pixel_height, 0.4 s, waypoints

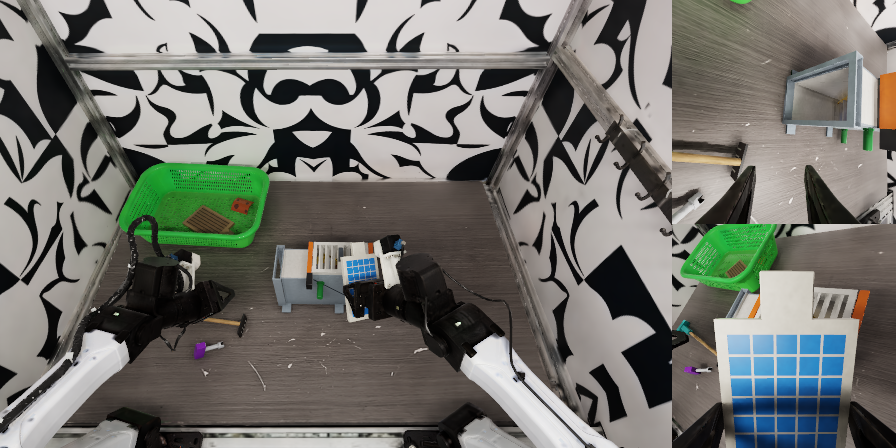R 67 672 366, -52 61 60, 85 37 37, 83. L -236 748 380, 47 69 55, 79 -60 8, 34. Camera 884, 1 79 62, 100 -1 0

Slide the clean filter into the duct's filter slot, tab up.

R340291219523479514459 L237283180497517504501
